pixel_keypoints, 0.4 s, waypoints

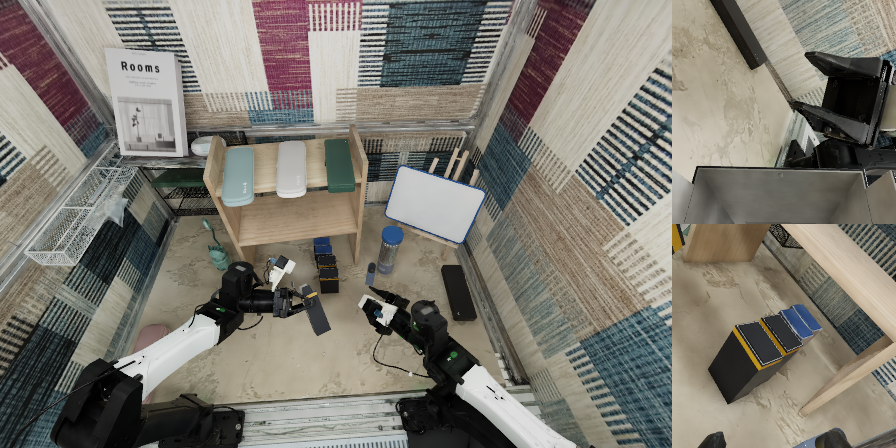R 86 193 745, -65 -37 66, 51 -86 2, 44. L -72 201 736, 97 7 22, 23 -16 -96, 61. Camera 900, 0 -64 -77

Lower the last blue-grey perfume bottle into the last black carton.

R562627538531595564553580575 L438623525483650548481616520
